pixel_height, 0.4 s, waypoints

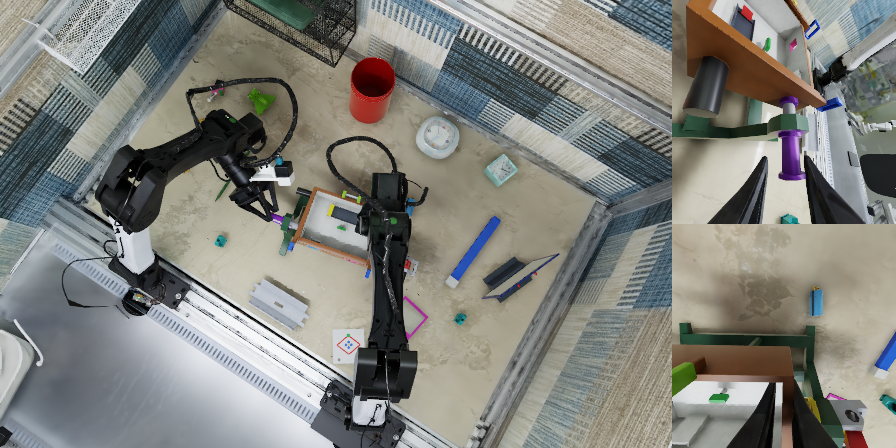R 103 1061 198, 6 98 21, 95 1 -31, 17. L -149 1078 230, 53 48 -70, -27 -69 -67, 37. Camera 1189, 0 98 18, 100 0 0

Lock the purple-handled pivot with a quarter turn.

R380224129500499500499 L269213107516501498501
